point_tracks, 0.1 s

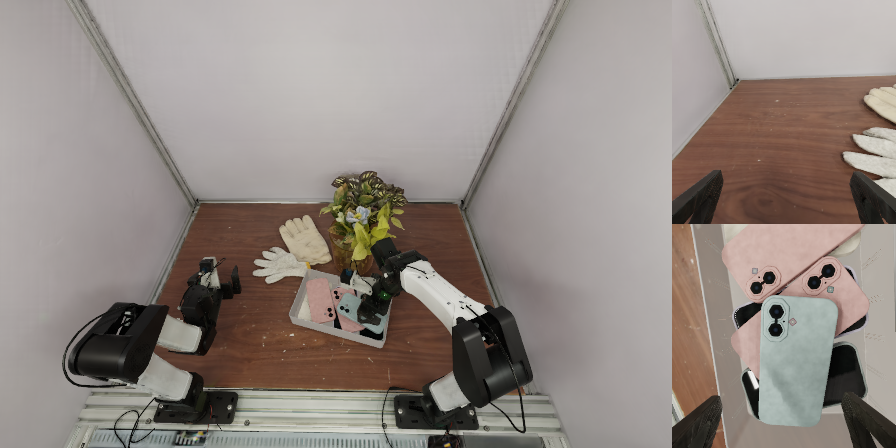R 87 235 821, -36 60 72, 37 -61 70, 88. L -368 148 903, -12 -60 79, 99 -3 13, 94. Camera 880, -2 -65 -76
0: (386.4, 287.3, 0.735)
1: (360.4, 321.7, 0.784)
2: (371.7, 291.3, 0.859)
10: (211.0, 301.6, 0.808)
11: (238.4, 269.8, 0.910)
12: (200.7, 271.5, 0.896)

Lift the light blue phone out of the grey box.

0: (379.9, 288.0, 0.749)
1: (356.2, 321.0, 0.803)
2: (369.6, 291.6, 0.874)
